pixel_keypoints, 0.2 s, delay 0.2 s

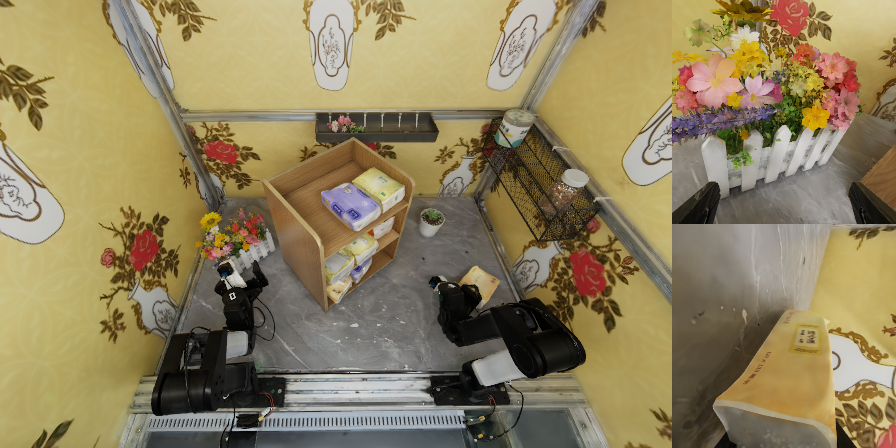R 444 227 919, 68 -26 69, 26 -79 -55, 42. L -299 145 887, -27 -64 72, 93 -36 3, 89. Camera 902, -1 -63 -77

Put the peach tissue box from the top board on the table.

R621630500634608486637602511
